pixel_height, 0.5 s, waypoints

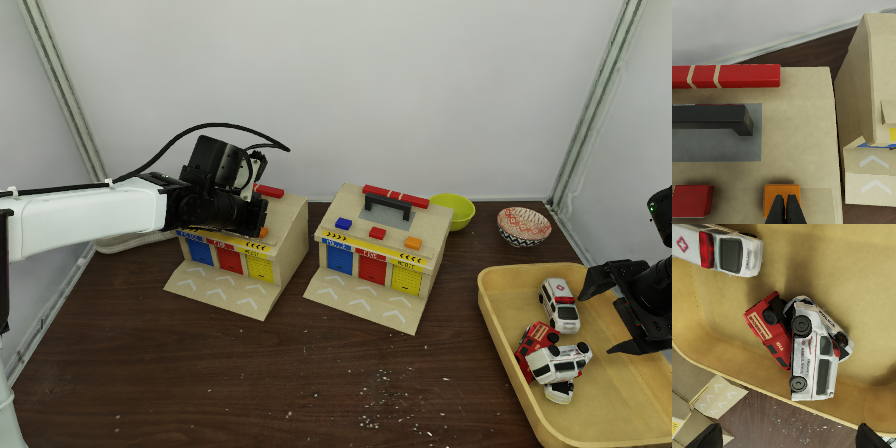R 385 500 399, -21 94 28, 22 32 -92, 74. L -145 491 633, 27 65 71, 93 1 -36, 0. Camera 669, 0 63 78, 100 0 0

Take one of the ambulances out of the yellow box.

R609341152486503504501 L256217178
